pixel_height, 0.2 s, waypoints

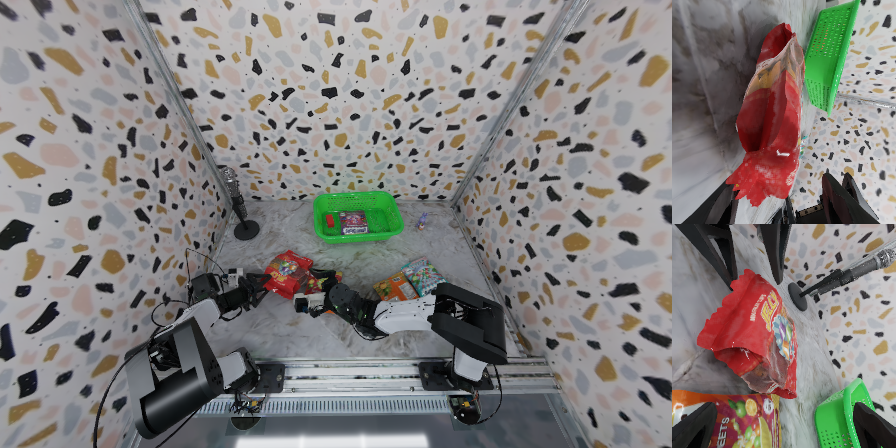R -74 672 300, -73 32 61, 16 -78 61, 94. L -225 701 314, 65 42 63, 24 -91 35, 59. Camera 791, 1 77 64, 100 -2 0

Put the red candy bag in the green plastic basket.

R310284118500500500501 L266273135517504491501
